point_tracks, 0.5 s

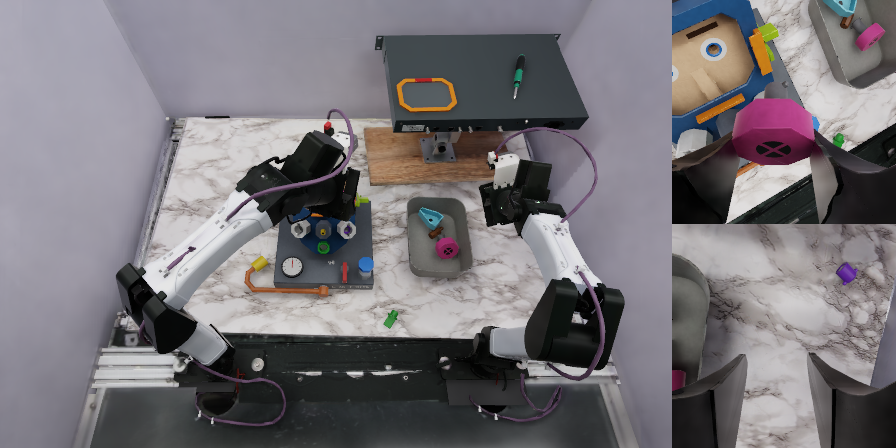R 405 -34 973, 6 -21 98, 96 -25 -11, 49. L 7 -42 815, 45 -11 89, 87 29 -41, 54. Camera 956, 1 -49 -87
0: (517.3, 220.2, 0.856)
1: (484.3, 213.8, 0.977)
2: (512.3, 206.8, 0.969)
10: (310.0, 207.7, 0.709)
11: (355.1, 208.7, 0.800)
12: (324.3, 199.0, 0.830)

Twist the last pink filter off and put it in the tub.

0: (519.3, 217.1, 0.904)
1: (494.7, 204.9, 1.024)
2: (523.2, 208.0, 1.011)
10: (343.2, 202.6, 0.741)
11: (381.3, 210.2, 0.832)
12: (361.2, 193.4, 0.854)
